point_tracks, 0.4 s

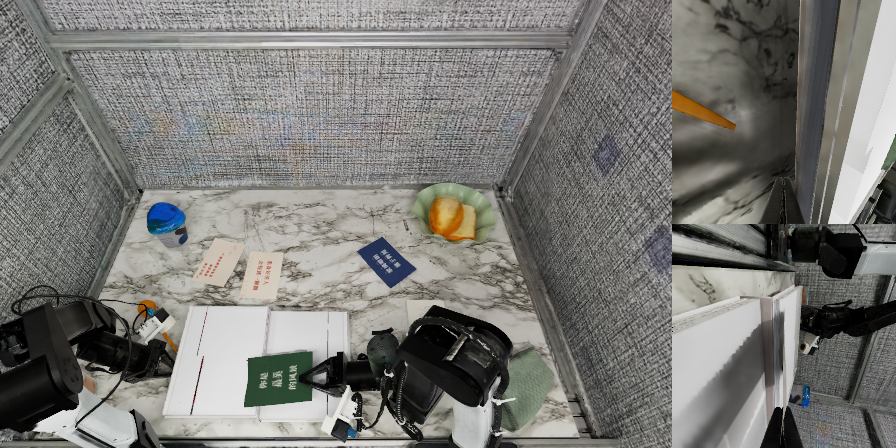R -61 314 796, -98 12 18, -22 -62 -75, 1. L -349 320 850, 64 50 58, 77 -40 -50, 0. Camera 888, 0 -64 -77
0: (364.4, 375.2, 0.775)
1: (307.4, 380.2, 0.804)
2: (304.6, 376.8, 0.788)
10: (122.4, 354.2, 0.780)
11: (177.9, 370.4, 0.845)
12: (172.7, 372.3, 0.855)

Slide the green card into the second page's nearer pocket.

0: (365.0, 377.1, 0.771)
1: (307.8, 381.6, 0.802)
2: (305.1, 378.4, 0.787)
10: (121.7, 359.9, 0.774)
11: (178.2, 374.4, 0.840)
12: (173.0, 376.6, 0.850)
